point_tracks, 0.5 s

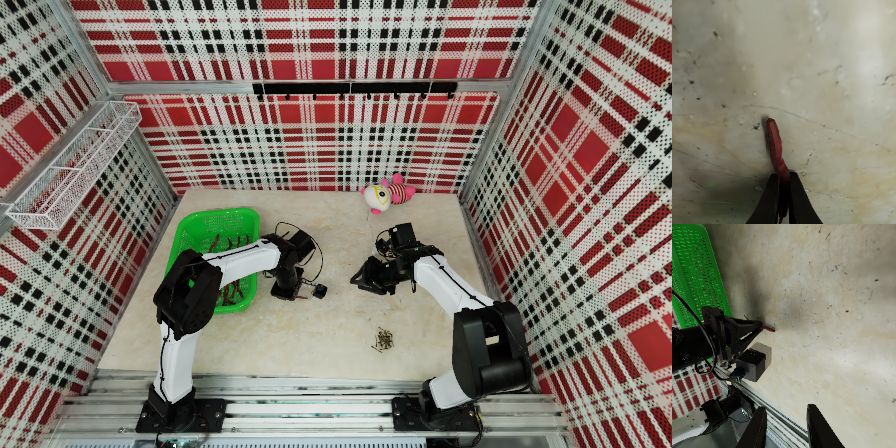R 61 161 843, -69 35 63, 70 55 46, 26. L -136 218 946, 2 64 76, -29 74 -61, 6. Camera 878, 0 -64 -77
0: (393.8, 271.7, 0.768)
1: (352.6, 279.1, 0.833)
2: (363.9, 286.9, 0.854)
10: (285.8, 274.7, 0.855)
11: (289.9, 298.7, 0.939)
12: (293.1, 291.3, 0.954)

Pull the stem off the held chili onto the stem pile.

0: (393.8, 271.9, 0.768)
1: (352.6, 279.2, 0.833)
2: (364.0, 287.1, 0.854)
10: (285.4, 274.5, 0.853)
11: (289.4, 298.1, 0.938)
12: (292.2, 291.6, 0.952)
